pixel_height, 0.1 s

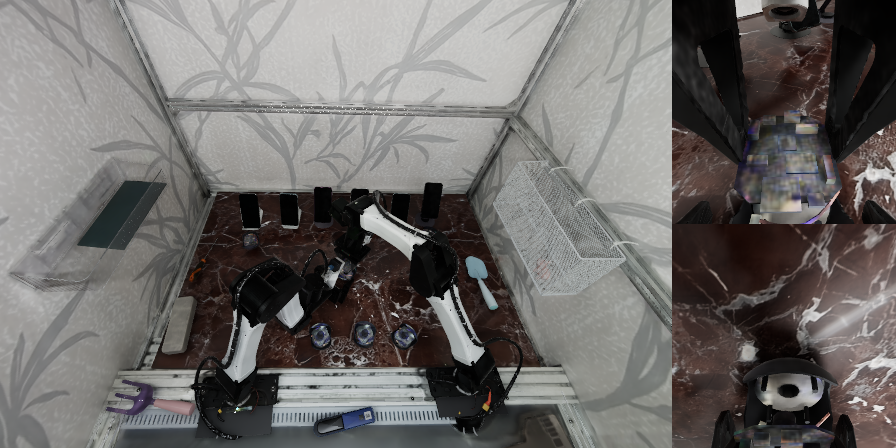R 60 793 476, -11 98 -13, 78 0 -63, 43. L 38 825 450, 60 31 74, 78 0 -63, 84. Camera 854, 2 78 63, 100 -3 0

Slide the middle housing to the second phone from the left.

R348263061500500500494 L341274029500500500497
